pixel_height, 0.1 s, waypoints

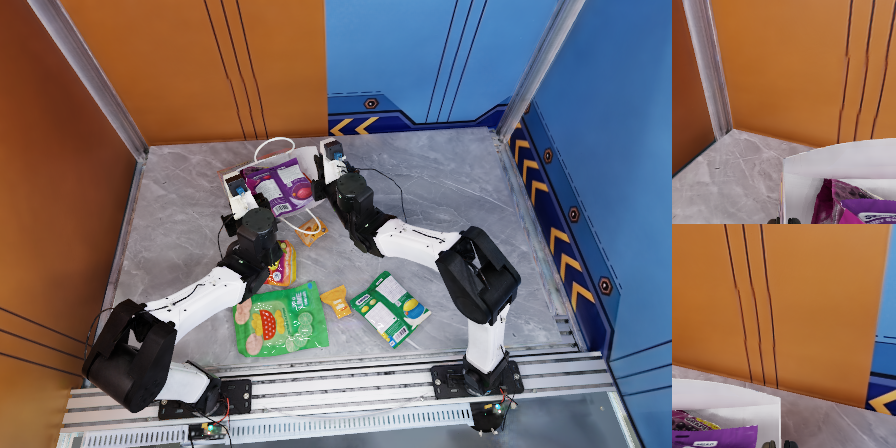R -44 708 594, -43 5 90, 90 5 43, 3. L -229 703 501, -49 5 87, 87 4 49, 3. Camera 954, 0 86 51, 100 1 0

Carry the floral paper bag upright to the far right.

R334150296489511491497 L242179287488512488497
